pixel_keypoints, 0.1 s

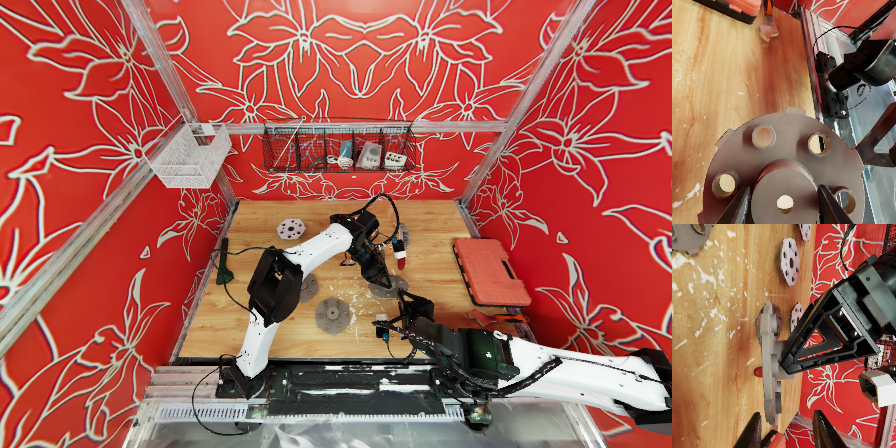R 186 210 616, -26 -34 90, -9 -92 -38, 35. L 158 175 687, 66 72 21, -8 36 -93, 42. Camera 791, -1 -64 -76

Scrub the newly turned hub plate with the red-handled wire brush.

R590660529563622521563603529 L526544500551586530550581473
